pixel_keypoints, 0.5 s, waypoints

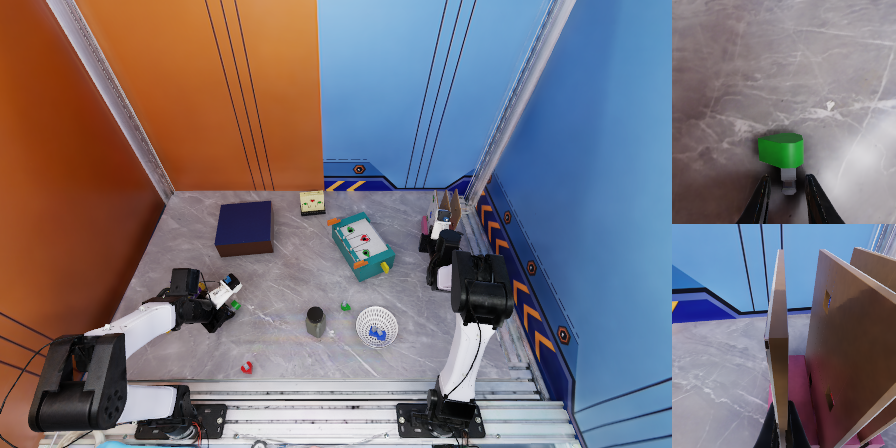R 317 16 1033, 11 -56 82, 99 8 -7, 5. L -314 254 916, 32 27 91, 74 52 -42, 25. Camera 879, 0 -65 -76

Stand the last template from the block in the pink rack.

R602542500593507500598508501 L363631501396637504389625499
